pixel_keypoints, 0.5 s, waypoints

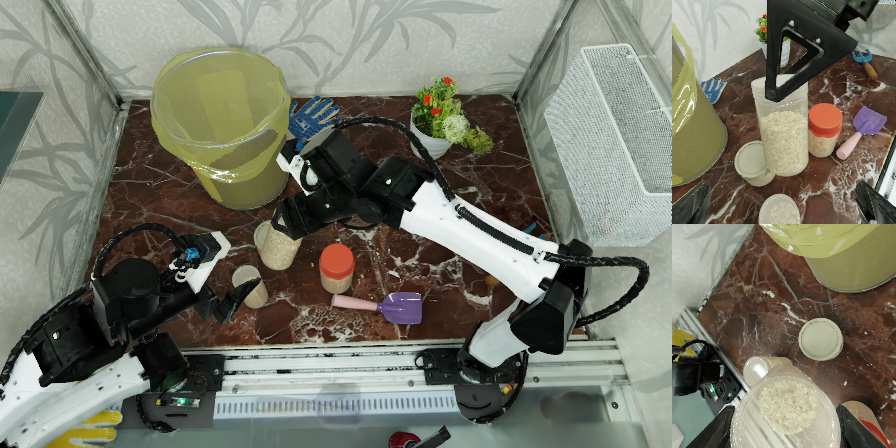R -77 -14 723, -64 18 74, 66 -35 66, 66. L -167 62 683, 66 -38 65, 66 70 -26, 94. Camera 887, 1 -46 -89

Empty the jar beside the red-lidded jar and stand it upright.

R502466456441495464460480433 L334610500421594500380519500
